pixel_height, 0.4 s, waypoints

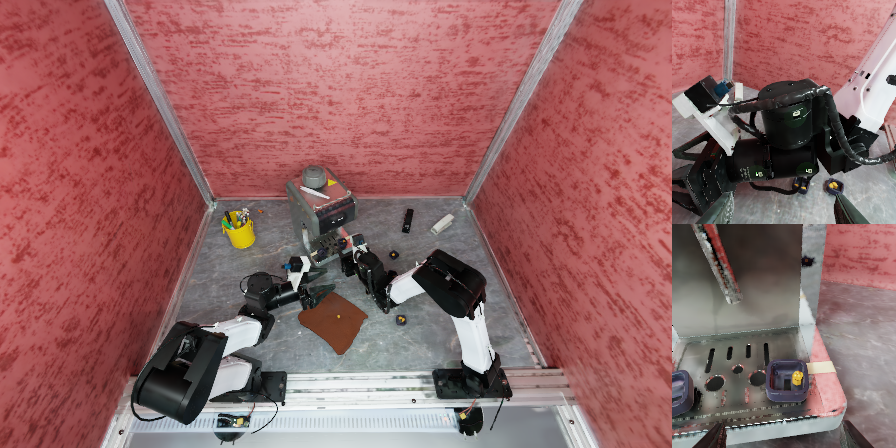R 52 800 548, -38 30 88, 92 -1 40, 56. L -20 681 370, 92 2 38, 38 -17 -91, 53. Camera 870, 1 77 64, 100 -1 0

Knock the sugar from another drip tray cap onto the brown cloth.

R344246051500504500501 L327279189500500500501
